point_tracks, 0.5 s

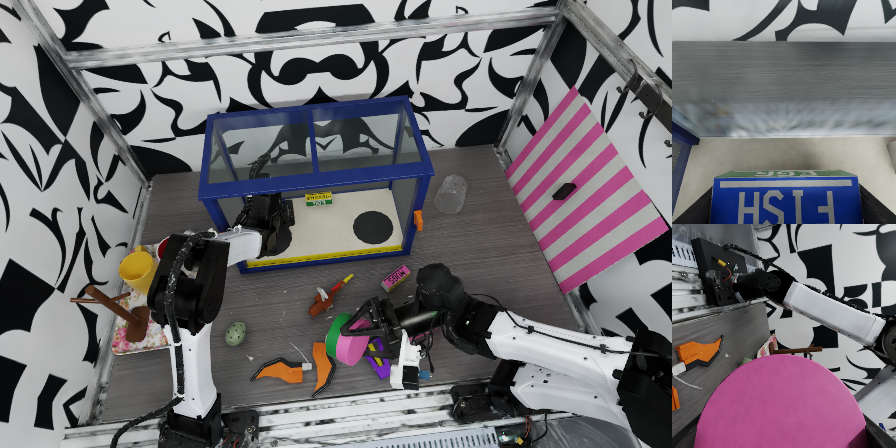R 32 215 684, -93 35 3, -27 -63 -73, 86. L -178 -45 1037, -6 -34 94, 99 -10 3, 76. Camera 889, -3 -56 -83
0: (414.9, 318.0, 0.680)
1: (359.9, 351.4, 0.723)
2: (346.6, 328.3, 0.645)
10: (267.7, 222.2, 0.924)
11: (289.5, 206.1, 1.038)
12: (255.3, 209.6, 1.035)

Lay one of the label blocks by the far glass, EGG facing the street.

0: (414.9, 318.0, 0.680)
1: (357.5, 347.4, 0.707)
2: (349.5, 333.3, 0.660)
10: (268.1, 222.7, 0.936)
11: (282.4, 208.1, 1.050)
12: (263.1, 210.0, 1.048)
